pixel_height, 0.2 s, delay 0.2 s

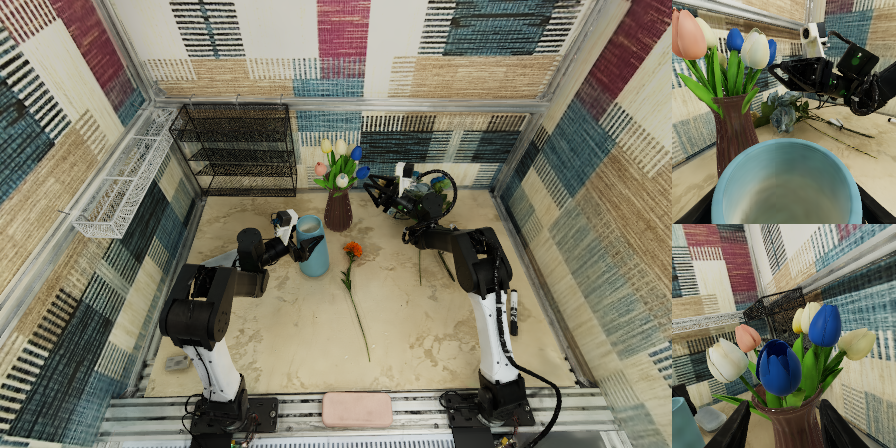R 100 644 672, -85 -31 44, 38 22 90, 49. L -70 695 536, 81 0 58, 58 -1 -81, 77. Camera 884, 0 78 62, 100 0 0

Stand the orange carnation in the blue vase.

R385192255492530451501 L311229189500500500458
